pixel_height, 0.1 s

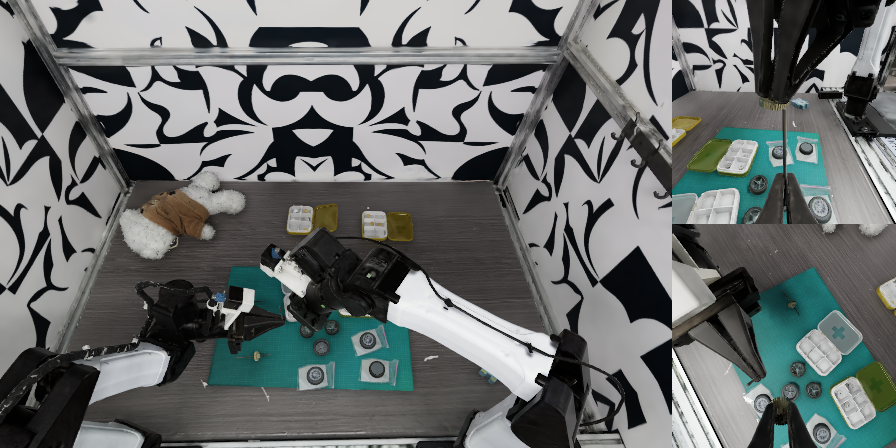R -59 655 336, -48 83 29, 50 -2 87, 7. L -100 718 327, 99 8 8, 8 -1 -100, 1. Camera 892, 1 79 62, 100 -2 0

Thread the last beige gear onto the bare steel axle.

R294301265503525508493 L279320177500499500499
